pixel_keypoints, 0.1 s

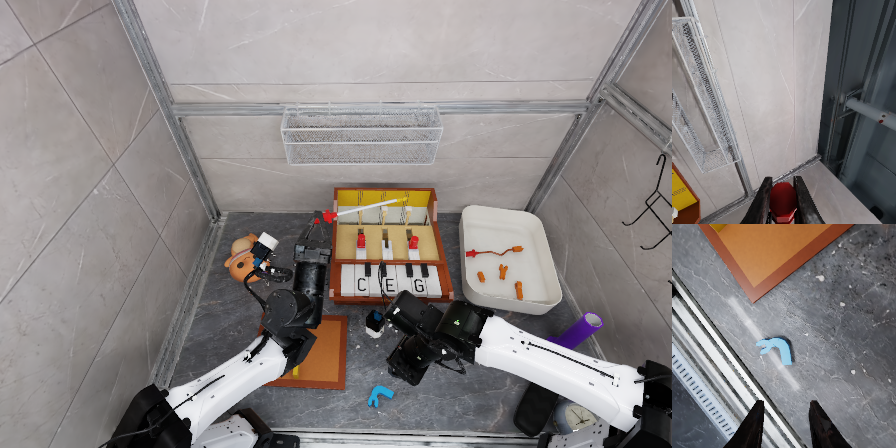R 133 306 703, -28 60 75, 61 -49 62, 34. L -35 -9 628, 10 -97 22, 3 -22 -98, 16. Camera 877, -2 -68 -73

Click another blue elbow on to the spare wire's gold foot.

R582702526556743526567708528 L475586500482492513482495488
